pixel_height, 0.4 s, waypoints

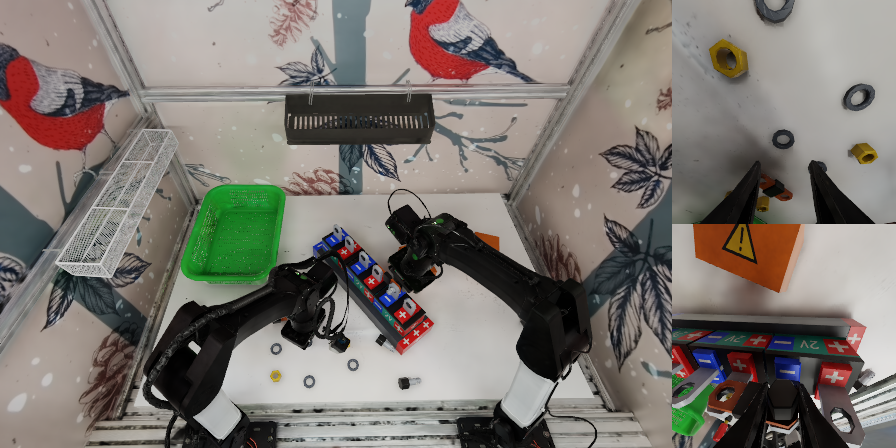R 164 745 426, -12 99 12, 59 17 -79, 26. L -78 836 327, -1 100 0, -48 0 -88, 46. Camera 887, 0 77 64, 100 0 0

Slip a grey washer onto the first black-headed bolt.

R400284141499499501474 L307338026500503499501
